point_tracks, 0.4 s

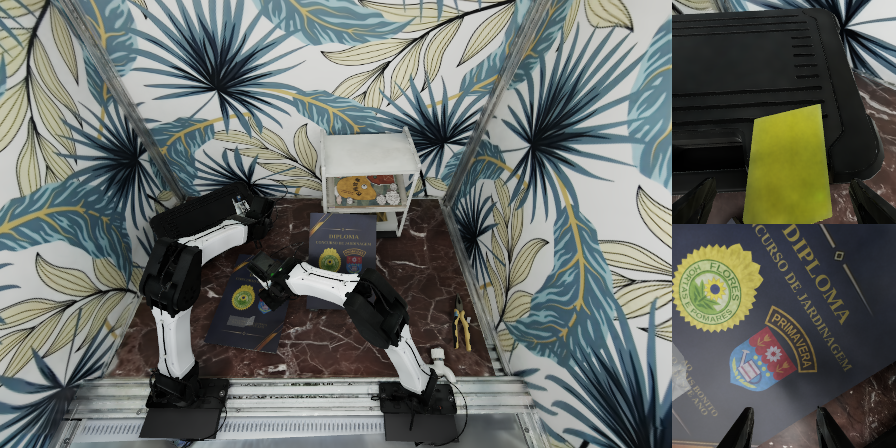R -188 227 885, -29 42 86, 66 -56 50, 46. L -316 2 996, -45 -9 89, 83 -40 38, 93. Camera 895, 3 -63 -78
0: (280.8, 288.0, 0.782)
1: (267.8, 303.8, 0.869)
2: (283.9, 289.3, 0.902)
10: (253.0, 228.1, 0.889)
11: (261.5, 218.2, 1.017)
12: (230.8, 231.1, 0.974)

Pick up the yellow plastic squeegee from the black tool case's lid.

0: (280.8, 288.0, 0.782)
1: (268.0, 303.7, 0.869)
2: (283.8, 289.4, 0.902)
10: (254.3, 229.0, 0.900)
11: (263.0, 218.5, 1.028)
12: (232.7, 231.5, 0.986)
